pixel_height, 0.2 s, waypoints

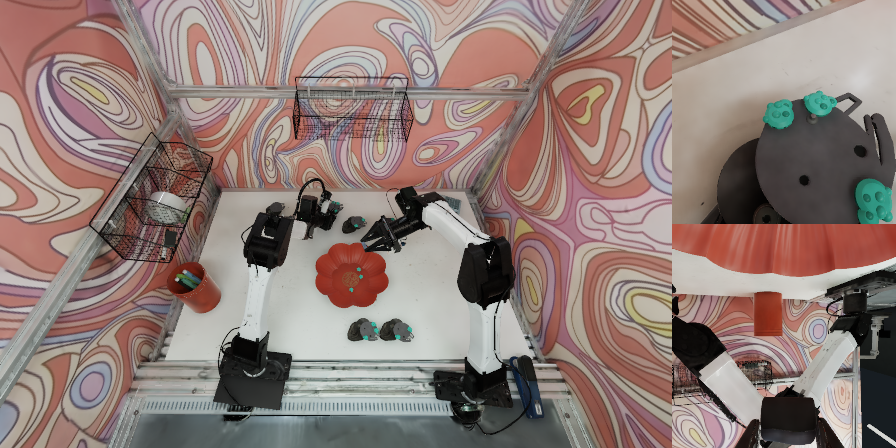R 92 703 465, -88 40 -25, 28 -1 -96, 30. L -32 881 733, 45 55 71, 85 -1 -53, 56. Camera 895, 0 79 61, 100 0 0

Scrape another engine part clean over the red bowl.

R367244192500500500470 L329209043506501498460
